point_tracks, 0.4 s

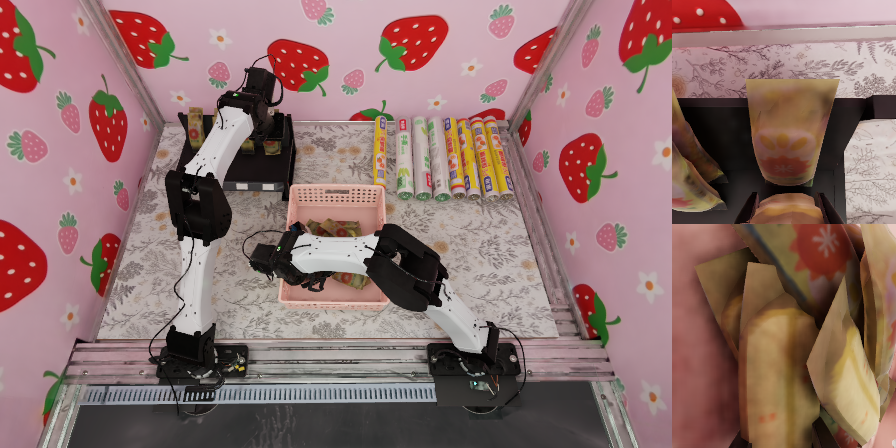R -21 102 942, 34 1 94, 82 -50 -29, 31. L -182 -252 1018, 1 -3 100, 100 4 -1, 32. Camera 889, -1 -51 -86
0: (308.5, 268.7, 0.830)
1: (319.9, 268.6, 0.950)
2: (336.1, 259.3, 0.935)
10: (260.4, 121.9, 0.898)
11: (279.3, 132.9, 1.017)
12: (260.5, 132.3, 1.018)

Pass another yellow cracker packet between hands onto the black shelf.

0: (308.0, 268.3, 0.829)
1: (319.6, 267.9, 0.949)
2: (335.1, 259.2, 0.935)
10: (260.4, 121.9, 0.898)
11: (283.0, 133.0, 1.017)
12: (256.8, 132.2, 1.018)
